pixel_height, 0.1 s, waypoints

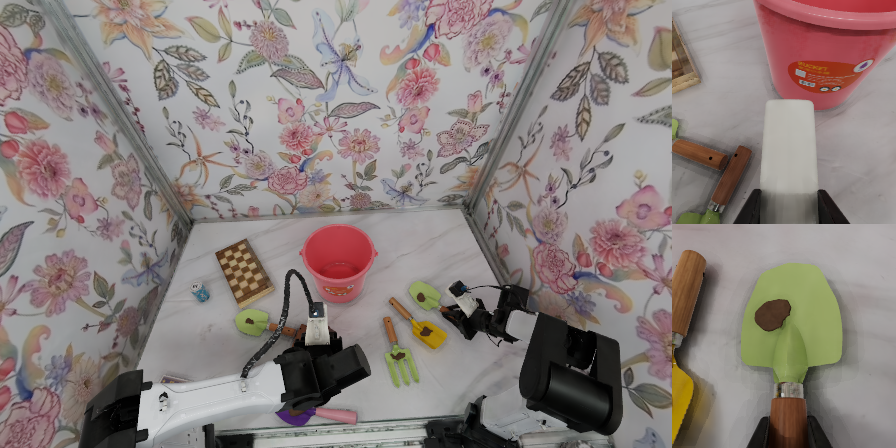R 308 799 369, -51 67 54, 74 3 67, 22. L -60 674 268, -3 60 80, 100 -1 4, 33. Camera 822, -2 73 68, 100 3 0

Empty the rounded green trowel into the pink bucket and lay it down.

R452299099503499499478 L323322197494514490467
